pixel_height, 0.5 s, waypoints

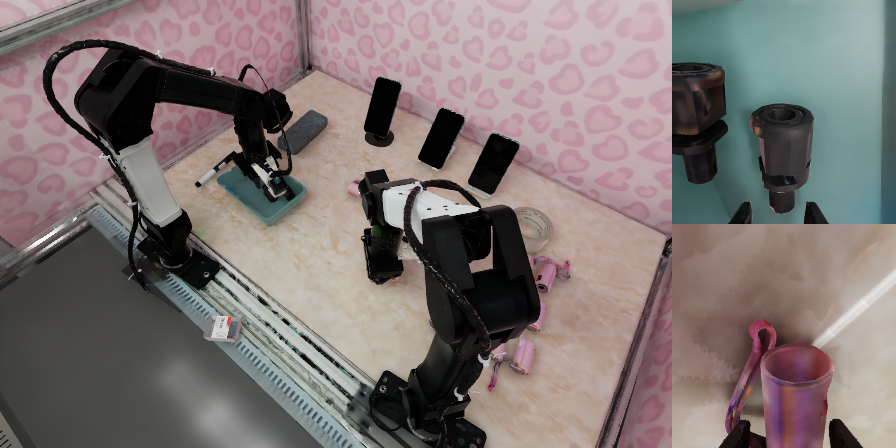R 94 703 379, 0 100 1, 8 1 -100, 40. L -184 699 632, 0 100 0, -81 0 -59, 26. Camera 733, 0 81 58, 100 0 0

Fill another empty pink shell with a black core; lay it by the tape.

R380274019499501500499 L264185022500500501499
